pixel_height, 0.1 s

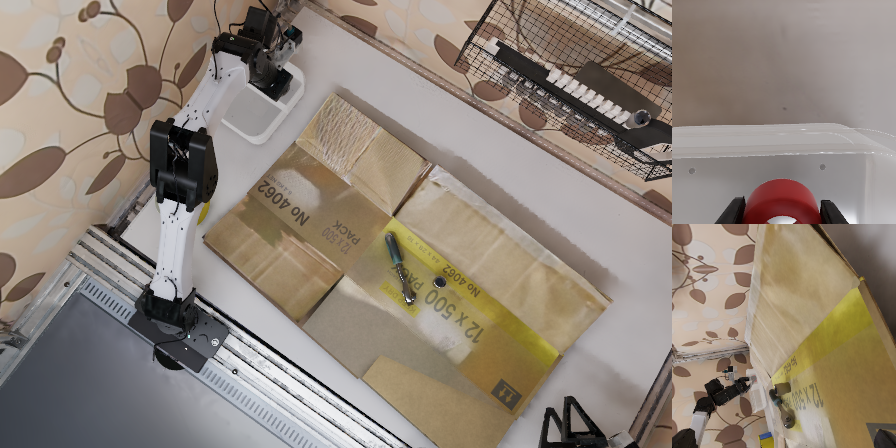R 397 935 -144, -3 35 94, 1 94 -35, 92. L -138 1033 543, 21 95 23, 79 -2 -61, 35. Camera 1065, -1 98 21, 100 1 0

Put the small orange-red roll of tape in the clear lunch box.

R561410130500500500500 L277082034503500501496
